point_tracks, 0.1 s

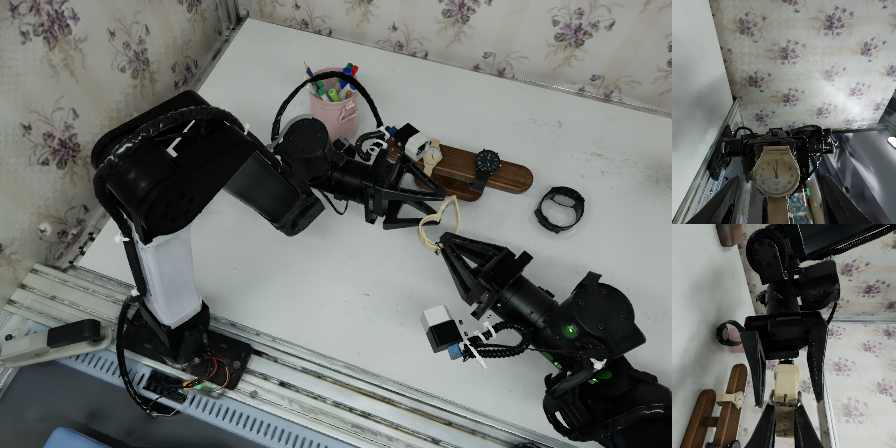R 145 26 591, -68 -63 38, -2 -51 -86, 13. L 131 -25 615, 91 32 -28, -9 -50 -86, 58. Camera 714, -1 -50 -87
0: (527.1, 309.8, 0.545)
1: (446.3, 250.5, 0.605)
2: (451.4, 238.2, 0.576)
10: (351.6, 179.7, 0.649)
11: (436.6, 189.0, 0.581)
12: (431.4, 220.5, 0.649)

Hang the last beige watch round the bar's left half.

0: (527.0, 309.9, 0.545)
1: (446.6, 249.6, 0.603)
2: (451.0, 239.2, 0.578)
10: (356.7, 179.5, 0.652)
11: (442.3, 187.2, 0.584)
12: (436.5, 219.4, 0.652)
